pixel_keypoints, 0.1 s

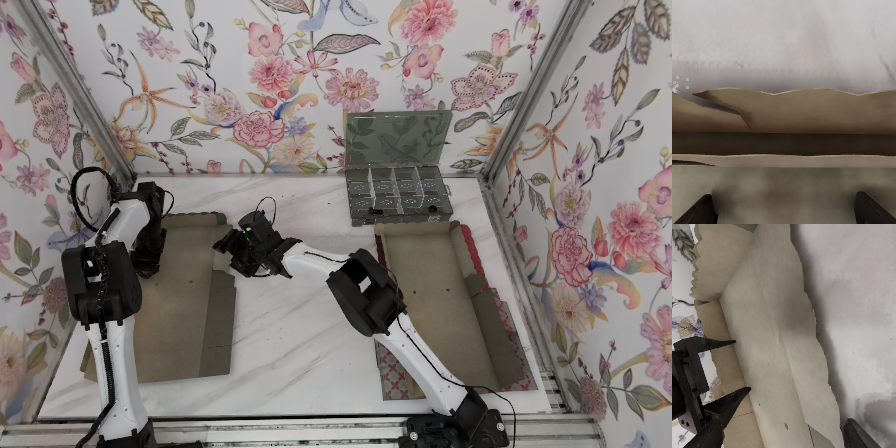R -288 81 1005, -80 10 60, 49 70 53, 69. L -498 100 1021, -35 60 72, -11 -79 60, 79. Camera 900, 2 -61 -79

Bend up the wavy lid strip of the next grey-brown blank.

R426536494382519485405554495 L315522507319535509312586504
